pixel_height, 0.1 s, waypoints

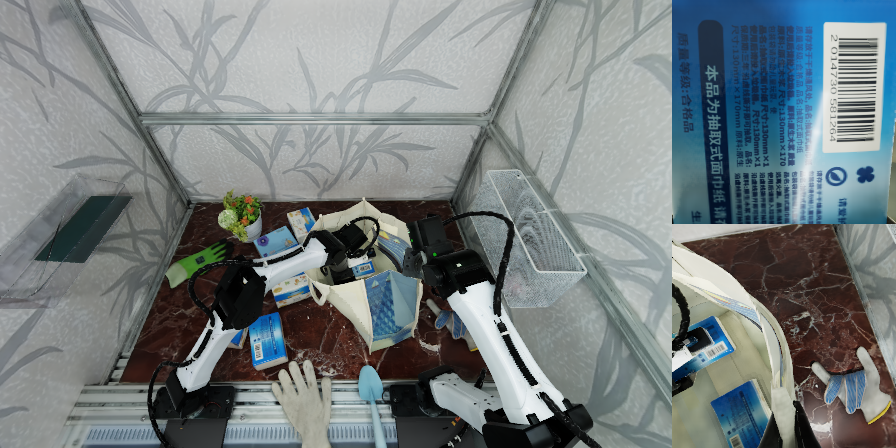R 218 608 391, 15 79 60, 98 -2 -22, 8. L 20 813 498, 12 93 34, 29 30 -91, 77. Camera 881, 0 76 65, 100 0 0

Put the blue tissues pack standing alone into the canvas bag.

R422262274501500500493 L339269064499498504493
